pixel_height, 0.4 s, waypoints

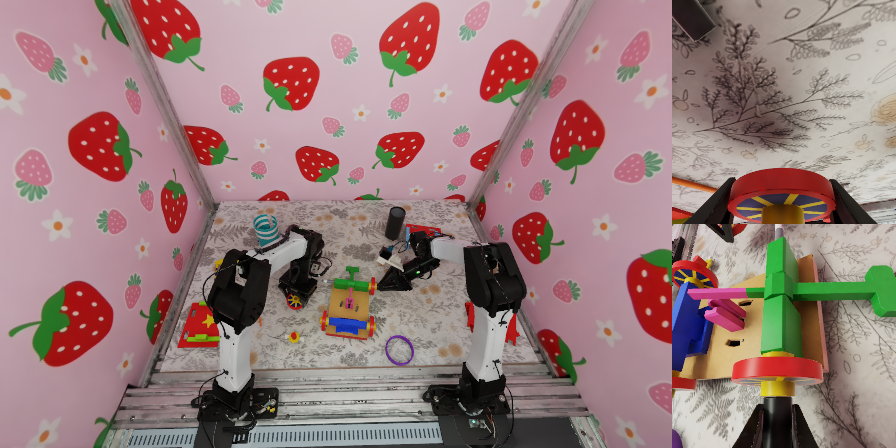R 166 812 453, -80 57 -20, 10 45 89, 19. L -115 814 404, -13 96 -24, 88 0 -47, 59. Camera 863, 1 74 67, 100 -1 0

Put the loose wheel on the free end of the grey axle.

R383286050500501500481 L298298049507508490459
